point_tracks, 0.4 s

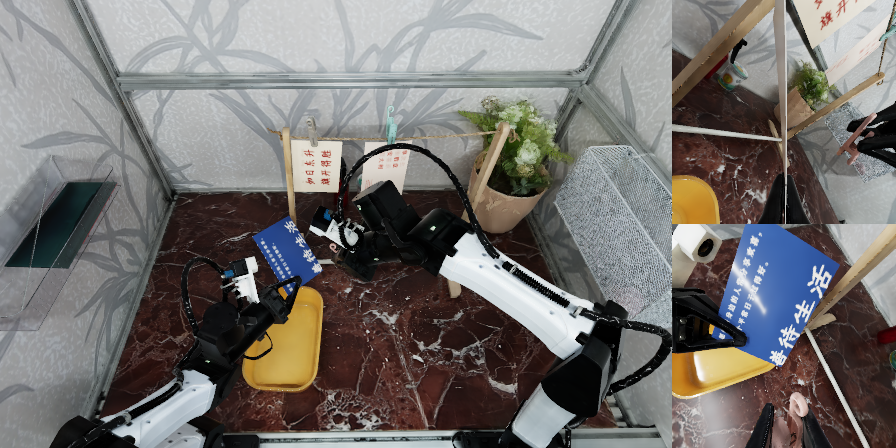R 8 61 740, -56 20 81, 40 -79 47, 21. L -84 120 781, 64 -58 51, 50 -20 -84, 1. Camera 886, 0 -64 -77
0: (380.2, 246.2, 0.644)
1: (336.0, 264.1, 0.731)
2: (344.3, 246.9, 0.750)
10: (252.1, 323.4, 0.719)
11: (297.7, 281.8, 0.772)
12: (293.6, 282.5, 0.790)

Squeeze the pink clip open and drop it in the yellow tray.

0: (346.5, 256.7, 0.675)
1: (312.7, 275.2, 0.766)
2: (321.4, 260.3, 0.785)
10: (228.3, 337.6, 0.728)
11: (273.9, 296.9, 0.793)
12: (271.0, 299.4, 0.809)
